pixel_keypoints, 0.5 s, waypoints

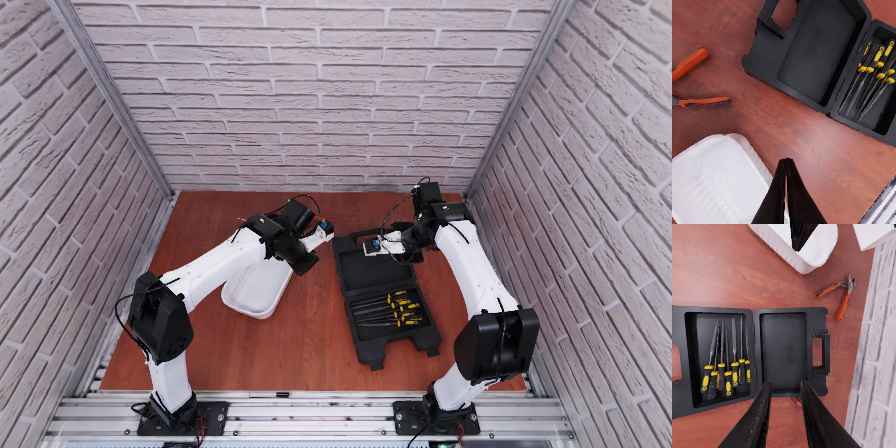R 135 75 825, -45 36 82, -18 -93 32, 29. L -72 108 870, 31 38 87, 61 62 -49, 0. Camera 901, 2 -62 -79

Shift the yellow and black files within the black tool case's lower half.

R574540528552571532549550529 L455538500476562500472554500
